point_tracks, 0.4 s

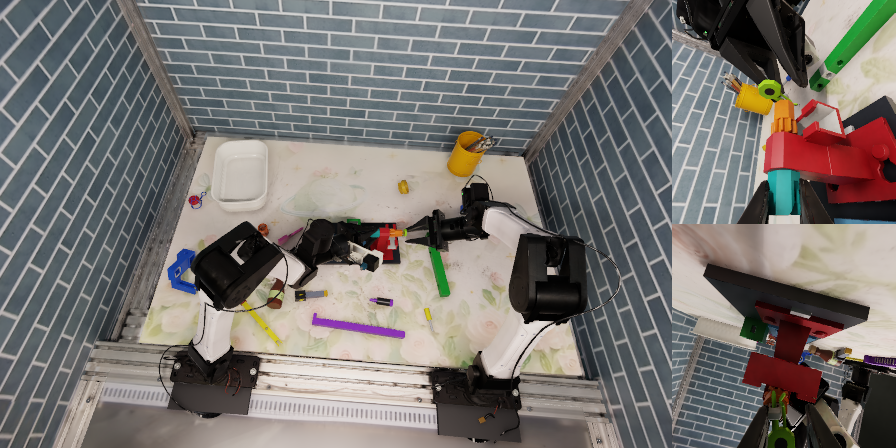R 198 30 932, -86 15 49, 3 97 -25, 26. L 94 27 933, 85 -27 45, -1 85 52, 21. Camera 911, 2 -51 -86
0: (456.8, 228.8, 0.873)
1: (409.7, 227.0, 0.938)
2: (411.2, 243.9, 0.926)
10: (332.9, 247.7, 0.879)
11: (371.0, 240.7, 0.944)
12: (372.0, 227.7, 0.922)

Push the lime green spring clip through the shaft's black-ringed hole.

0: (457.8, 226.4, 0.863)
1: (409.5, 221.5, 0.925)
2: (411.1, 242.8, 0.912)
10: (332.9, 247.7, 0.879)
11: (371.1, 239.1, 0.941)
12: (371.9, 229.5, 0.925)
